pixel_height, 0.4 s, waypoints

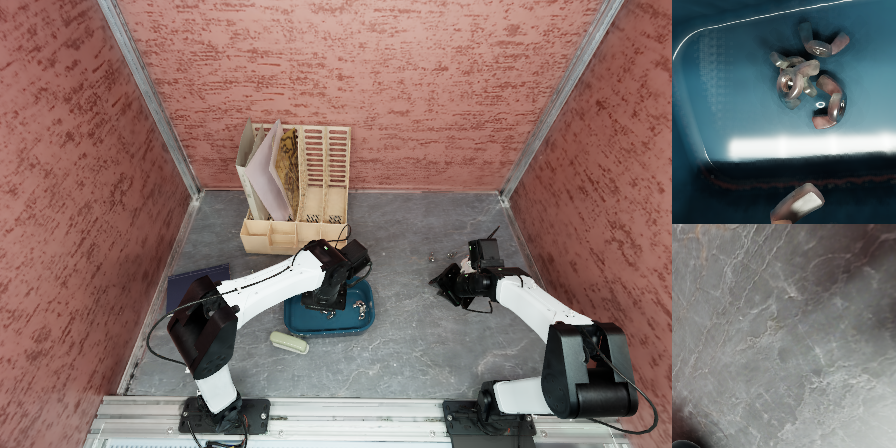R 283 815 436, -39 84 38, 63 55 -56, 31. L -30 777 366, -9 99 14, 99 11 -9, 9. Camera 896, 0 78 63, 100 0 0

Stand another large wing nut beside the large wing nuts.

R411296096478508461501 L289269181508456416496
